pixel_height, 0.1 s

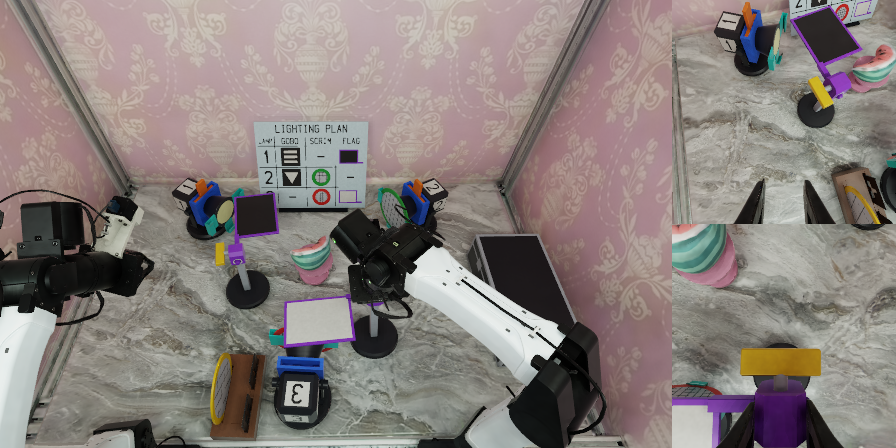R 81 680 394, 2 93 36, 99 -6 9, 34. L -337 596 393, 17 76 63, 97 0 -25, 27. Camera 879, 1 77 63, 100 -1 0

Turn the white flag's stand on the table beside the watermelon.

R370272228515527506466 L141264283500500500499
